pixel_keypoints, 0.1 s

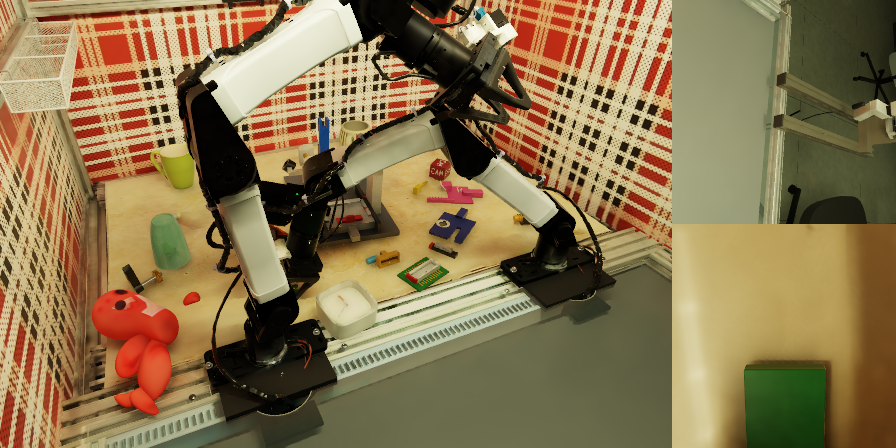R -89 124 911, -25 84 48, -32 -54 78, 45. L 232 -153 610, 84 52 16, 31 -22 -93, 39. Camera 640, 0 -82 -58

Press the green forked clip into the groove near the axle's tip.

R468519500456599520454589481 L601250500689311497658343503
